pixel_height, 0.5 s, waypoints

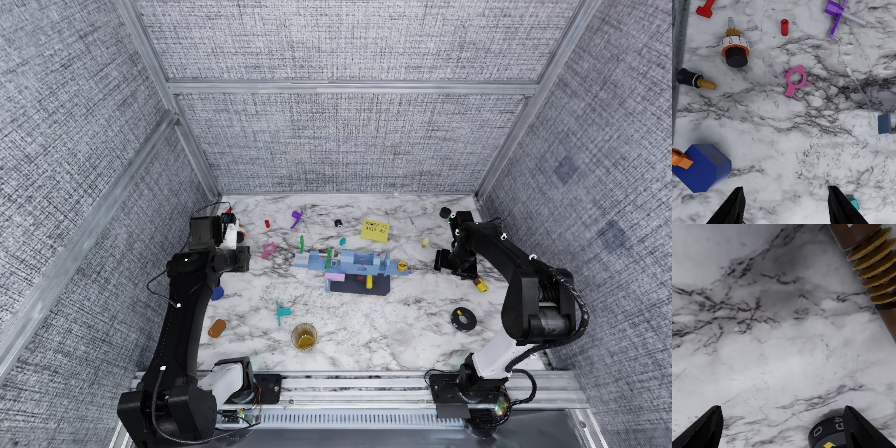R 368 800 446, 5 99 9, 95 -2 -31, 76. L -274 661 421, 0 80 59, 100 0 0, 54. Camera 878, 0 78 63, 100 0 0

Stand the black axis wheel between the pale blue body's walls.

R464298075493513504510 L238257217500500500501
